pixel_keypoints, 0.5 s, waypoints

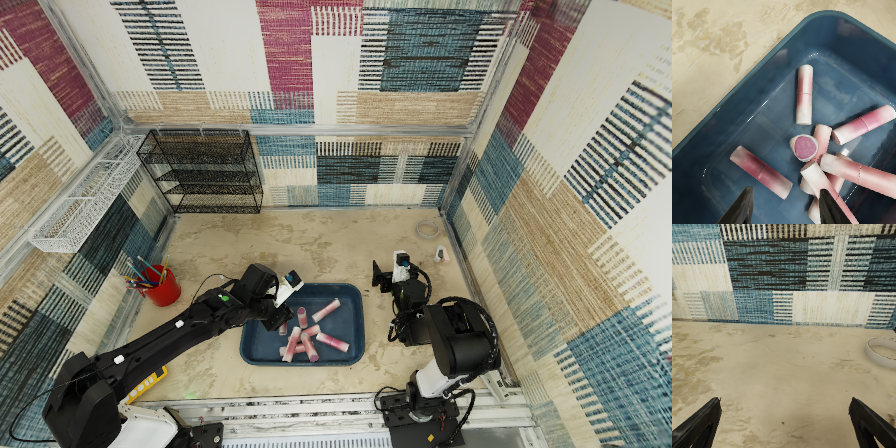R 172 124 933, -16 -66 74, 99 -8 14, 94. L -139 237 814, 42 29 86, 63 59 -51, 47. Camera 911, 2 -66 -75

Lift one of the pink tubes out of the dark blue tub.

L425622494459637496448614492
